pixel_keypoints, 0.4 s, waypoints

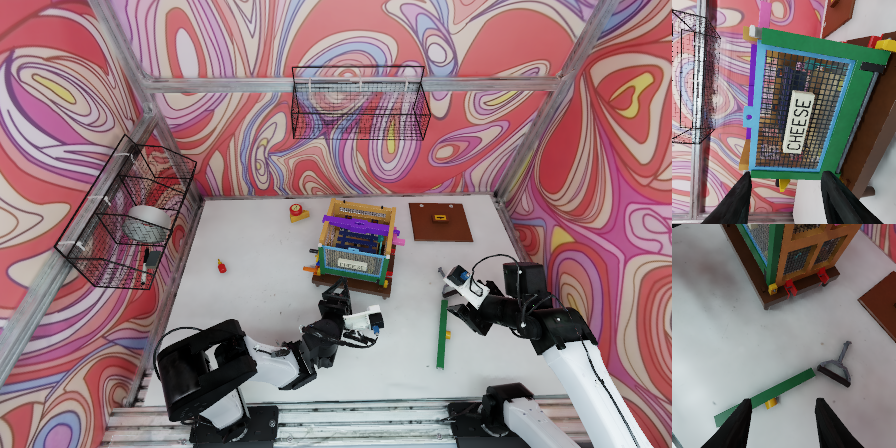R 287 184 763, -41 7 91, 65 -68 34, 46. L 20 162 821, 28 -70 66, 14 71 69, 48. Camera 905, -1 -63 -77

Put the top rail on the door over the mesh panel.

R677647640634677590635641607 L459651418492616431476579461
